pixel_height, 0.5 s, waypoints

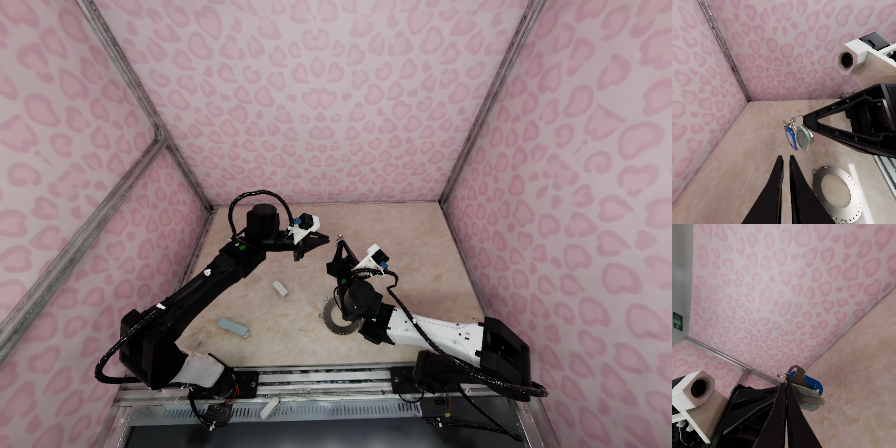R 10 563 385, -13 -10 99, 49 86 15, 1. L -41 576 414, 94 27 22, 18 15 -97, 8. Camera 888, -1 77 63, 100 1 0

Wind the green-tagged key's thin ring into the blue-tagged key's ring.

R344246322508507466499 L327240324503503501499
